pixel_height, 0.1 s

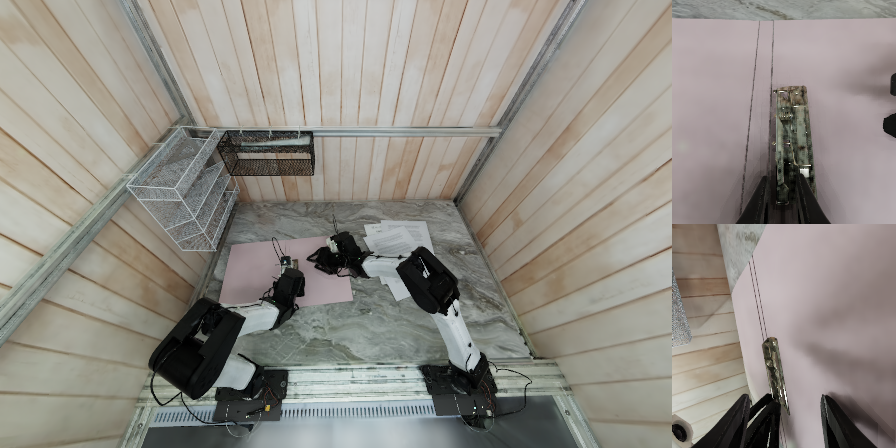R -89 768 435, -85 49 20, 48 87 -10, 52. L -170 781 372, -9 64 76, 99 0 12, 20. Camera 802, 0 77 63, 100 0 0

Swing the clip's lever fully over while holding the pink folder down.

R314263030499500499499 L291279020500501500493
